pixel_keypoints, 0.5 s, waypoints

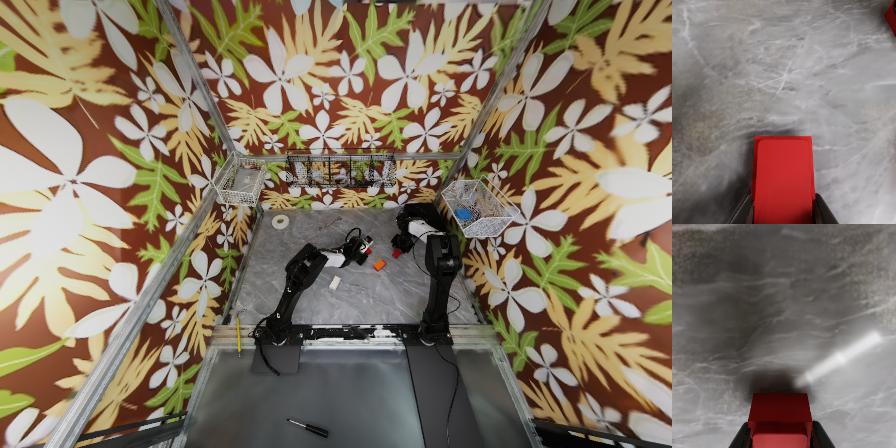R 342 149 1030, 1 62 78, 77 50 -40, 31. L 157 163 1033, 58 7 81, 64 58 -50, 31. Camera 922, -2 -64 -77

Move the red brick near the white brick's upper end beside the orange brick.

R569518467562536463565539474 L518546500530546508527543493
